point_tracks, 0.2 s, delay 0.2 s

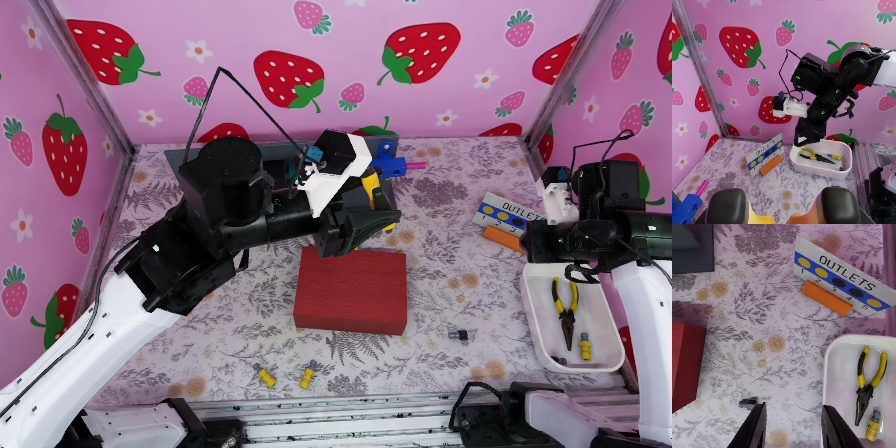R 346 30 713, -2 6 100, 100 -3 3, 38. L 54 -34 497, 93 -20 29, 31 85 -43, 59. Camera 874, 1 -55 -84
0: (577.9, 240.5, 0.593)
1: (519.2, 242.1, 0.712)
2: (552.1, 241.0, 0.714)
10: (283.8, 214.7, 0.462)
11: (392.6, 223.3, 0.480)
12: (369.0, 169.6, 0.514)

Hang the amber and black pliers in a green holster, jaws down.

0: (577.9, 240.5, 0.593)
1: (519.1, 242.1, 0.712)
2: (552.2, 241.0, 0.714)
10: (255.3, 207.1, 0.435)
11: (358.6, 188.7, 0.478)
12: (342.1, 165.2, 0.494)
